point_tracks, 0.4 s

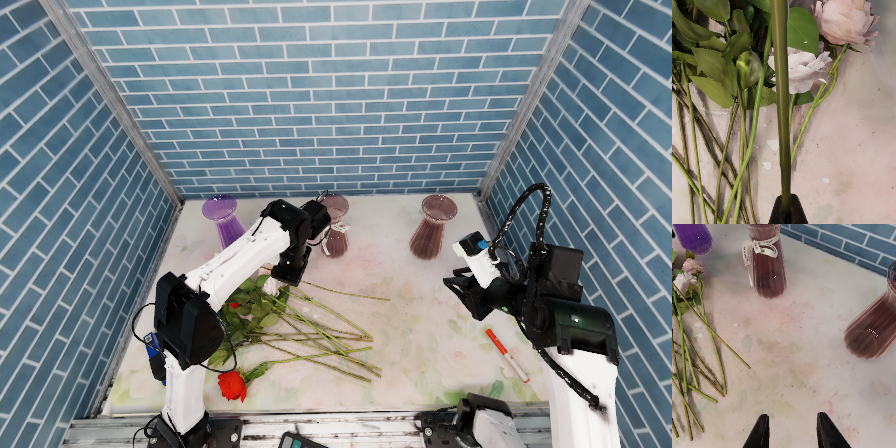R 242 112 618, -45 -11 89, 80 -48 35, 27. L -116 137 781, -14 58 81, 30 -75 59, 1. Camera 846, -2 -63 -78
0: (511.0, 297.5, 0.511)
1: (446.7, 284.8, 0.609)
2: (461.9, 272.5, 0.626)
10: (292.2, 253.7, 0.685)
11: (292.6, 273.2, 0.787)
12: (289.5, 280.3, 0.775)

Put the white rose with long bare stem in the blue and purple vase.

0: (511.0, 297.6, 0.511)
1: (446.8, 284.8, 0.610)
2: (461.7, 272.7, 0.626)
10: (289.5, 252.8, 0.682)
11: (289.5, 271.4, 0.786)
12: (286.3, 278.1, 0.775)
